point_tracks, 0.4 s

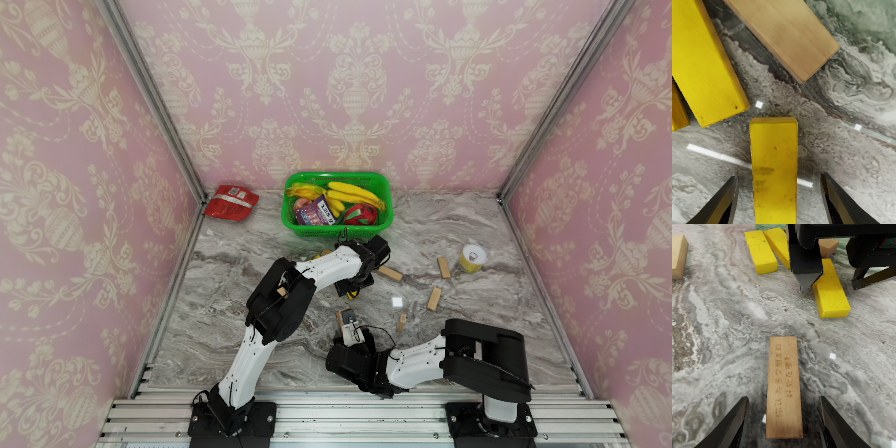R 29 298 881, -24 -26 94, 96 -23 18, 52. L 42 186 975, -9 40 91, 93 -30 22, 59. Camera 897, 0 -62 -78
0: (359.9, 360.1, 0.769)
1: (334.1, 335.4, 0.875)
2: (358.9, 327.7, 0.888)
10: (355.4, 274.5, 0.866)
11: (361.5, 280.3, 0.984)
12: (337.9, 289.1, 0.967)

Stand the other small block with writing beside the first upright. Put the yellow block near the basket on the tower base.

0: (360.7, 361.0, 0.771)
1: (334.0, 337.2, 0.876)
2: (358.9, 329.1, 0.891)
10: (354.4, 275.6, 0.870)
11: (360.5, 281.4, 0.988)
12: (336.7, 289.9, 0.970)
